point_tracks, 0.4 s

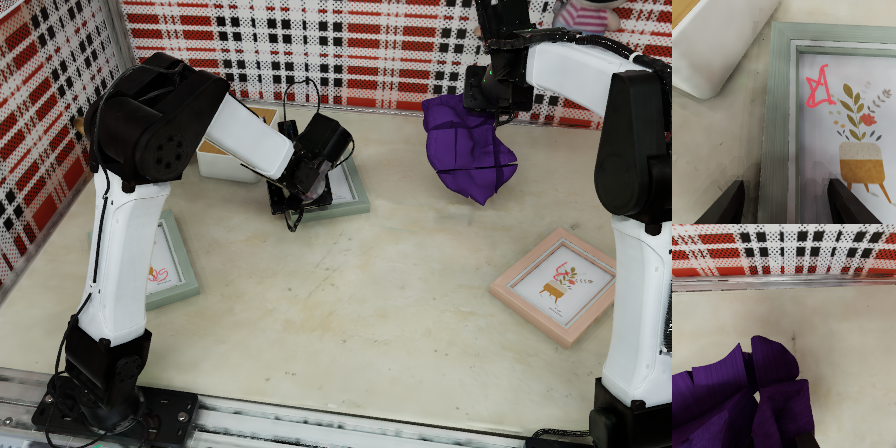R 254 -202 938, 9 3 100, 99 8 -10, 13. L -72 -54 1016, -14 5 99, 97 -19 15, 52. Camera 694, 0 -72 -70
0: (503.5, 82.1, 0.818)
1: (478.9, 101.8, 0.939)
2: (499.0, 103.0, 0.936)
10: (301.4, 186.4, 0.898)
11: (315.6, 190.3, 1.022)
12: (276.1, 197.5, 1.011)

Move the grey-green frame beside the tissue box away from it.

0: (503.5, 82.0, 0.818)
1: (482.8, 102.0, 0.939)
2: (495.0, 102.7, 0.937)
10: (302.3, 187.6, 0.897)
11: (305.7, 193.5, 1.018)
12: (288.2, 196.6, 1.013)
